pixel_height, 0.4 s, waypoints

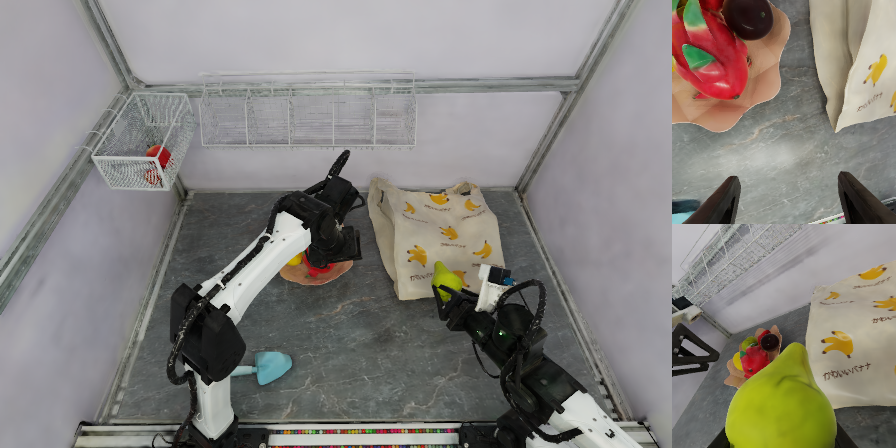R 229 678 371, -42 23 88, 79 57 23, 51. L 9 684 459, 26 93 25, 96 -27 1, 69. Camera 891, 0 78 63, 100 1 0

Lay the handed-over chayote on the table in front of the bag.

R505310139471531433459 L343246151542554569499
